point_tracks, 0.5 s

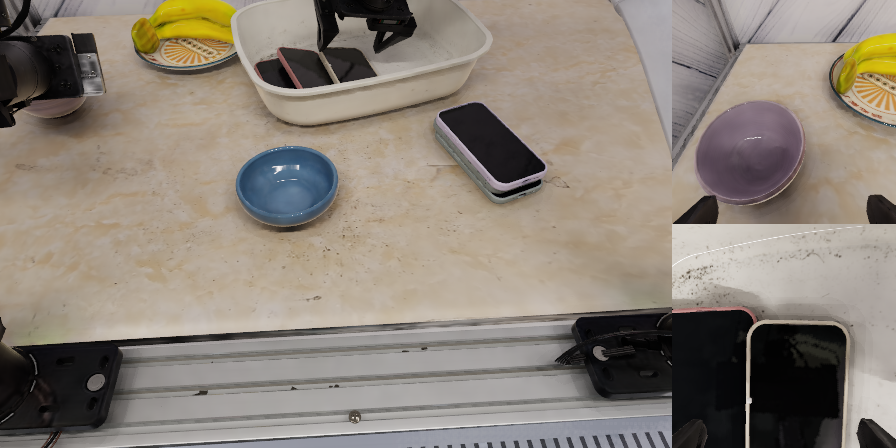R 23 -274 685, -29 37 89, 93 -10 34, 86. L -359 -200 569, -24 -37 90, 97 -13 20, 87. Camera 410, -2 -65 -76
0: (381.3, -24.8, 0.579)
1: (318.4, 41.5, 0.667)
2: (382.8, 44.0, 0.703)
10: (11.1, 71.4, 0.462)
11: (95.8, 61.9, 0.580)
12: (2.1, 67.3, 0.559)

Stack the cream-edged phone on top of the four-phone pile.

0: (379.2, 1.5, 0.600)
1: (321.6, 67.6, 0.688)
2: (385.9, 67.4, 0.721)
10: (11.1, 71.3, 0.462)
11: (95.7, 61.7, 0.580)
12: (2.0, 67.0, 0.559)
